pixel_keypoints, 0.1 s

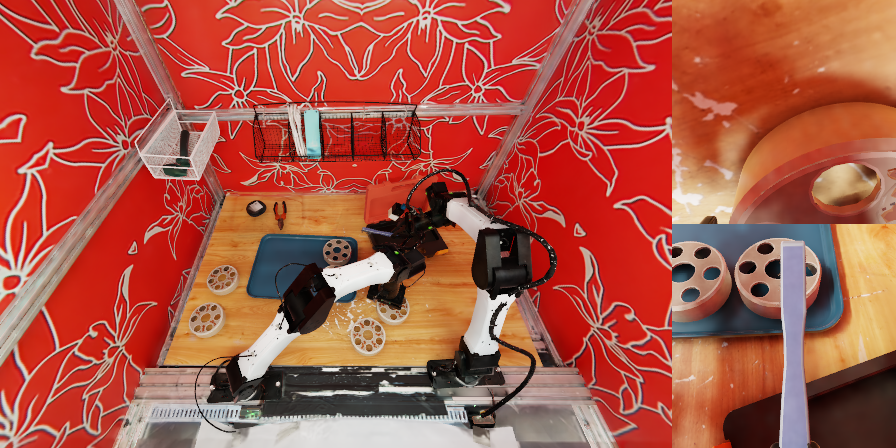R 198 35 916, -74 36 57, 11 -77 63, 12. L 153 251 870, 3 64 77, 93 28 -26, 59. Camera 865, -2 -64 -77

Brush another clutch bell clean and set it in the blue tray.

R591496500558519504558512496 L552590500561623499534609502
